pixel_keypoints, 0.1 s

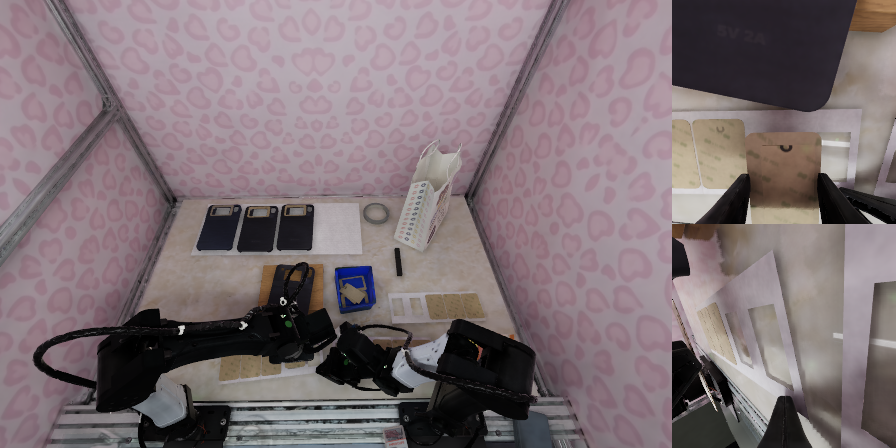R -41 380 823, -74 34 58, 65 58 49, 0. L -108 324 816, -4 44 90, 99 -7 8, 51. Camera 890, 0 -64 -77

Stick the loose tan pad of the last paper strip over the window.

R519709493480711491485715492 L453677484471681485447685489
